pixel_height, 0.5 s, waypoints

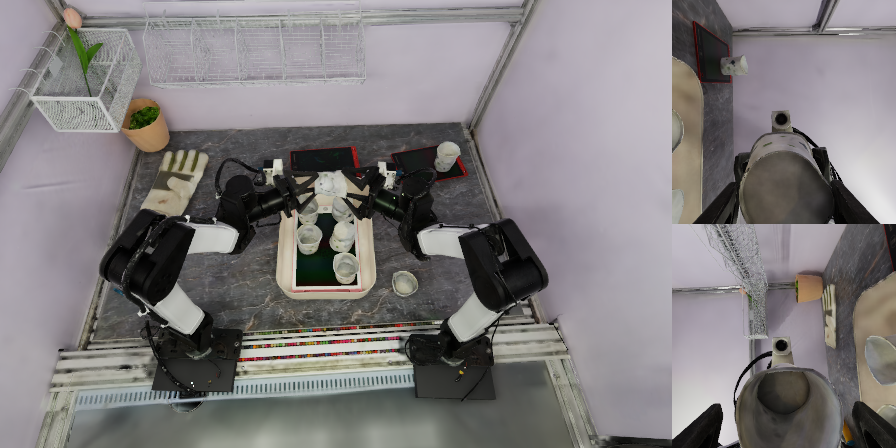R 42 706 519, -86 4 51, 1 100 -6, 91. L -39 703 515, 88 1 48, 1 -100 1, 56. Camera 916, 2 87 50, 100 -2 0

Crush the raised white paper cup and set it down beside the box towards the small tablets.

R347184211500502500501 L314184214500500500489
